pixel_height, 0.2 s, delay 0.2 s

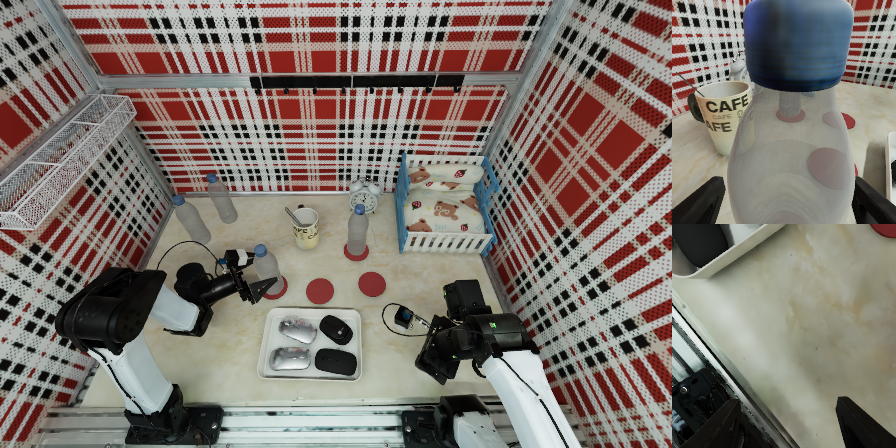R 201 673 184, -22 96 16, 54 -2 84, 65. L -196 678 402, 86 7 51, 51 -1 -86, 85. Camera 796, 0 77 64, 100 0 0

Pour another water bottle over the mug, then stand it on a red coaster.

R427351123500500500500 L240278131498501499501
